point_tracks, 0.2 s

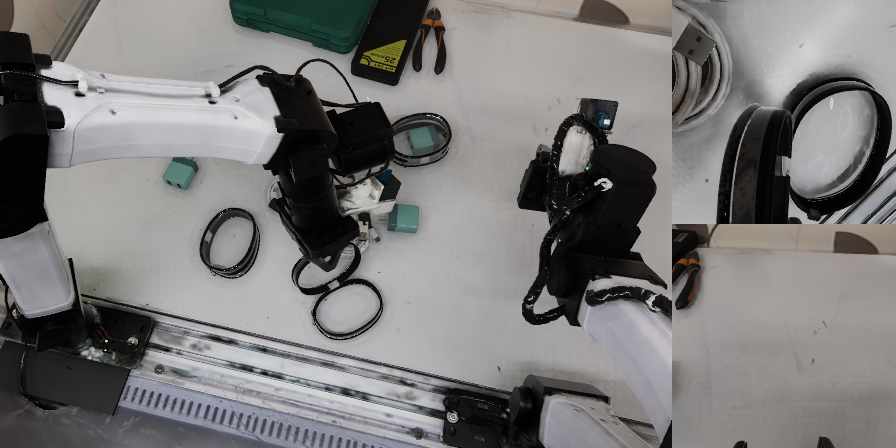R 289 -92 674, 14 -63 76, 99 14 -7, 28. L -14 44 676, 13 65 75, 51 61 -61, 16. Camera 698, 0 -43 -90
0: (573.8, 209.5, 0.583)
1: (536.2, 151.9, 0.676)
2: (572.9, 156.5, 0.672)
10: (311.1, 195.4, 0.586)
11: (332.5, 266.3, 0.666)
12: (319.2, 248.9, 0.687)

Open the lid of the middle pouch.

0: (573.7, 209.6, 0.583)
1: (536.1, 152.0, 0.676)
2: (572.9, 156.6, 0.673)
10: (310.6, 196.6, 0.584)
11: (330.9, 264.3, 0.667)
12: (323.5, 254.3, 0.680)
